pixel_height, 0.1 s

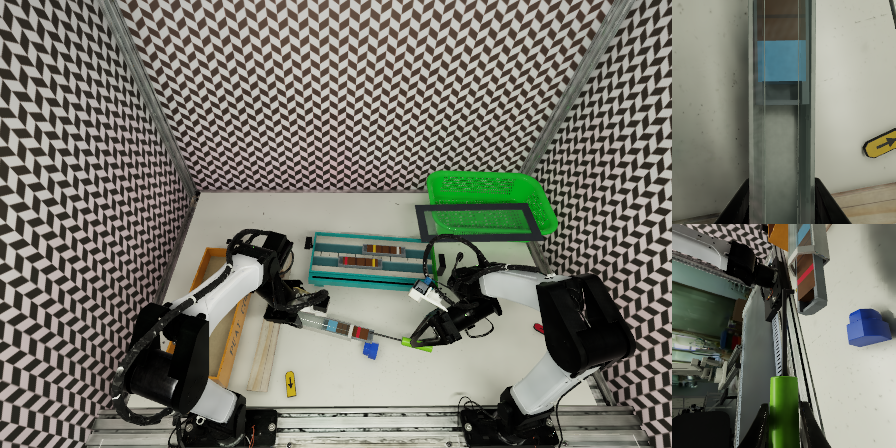R 184 760 283, -87 32 -37, 11 86 49, 18. L -82 781 349, 41 91 -10, -25 1 -97, 36. Camera 883, 0 77 63, 100 -1 0

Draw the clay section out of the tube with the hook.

R418340123500500500484 L300317102500500500488
